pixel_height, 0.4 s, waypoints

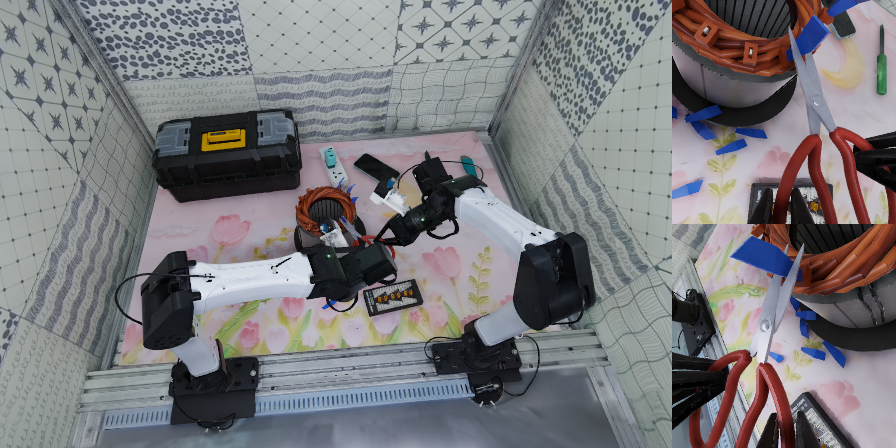R 89 757 445, -75 66 -9, 42 57 71, 9. L 25 758 394, 13 73 67, 87 -40 27, 10. Camera 930, -2 84 54, 100 2 0

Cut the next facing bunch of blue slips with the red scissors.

R392249175503492497491 L361270176500507499490
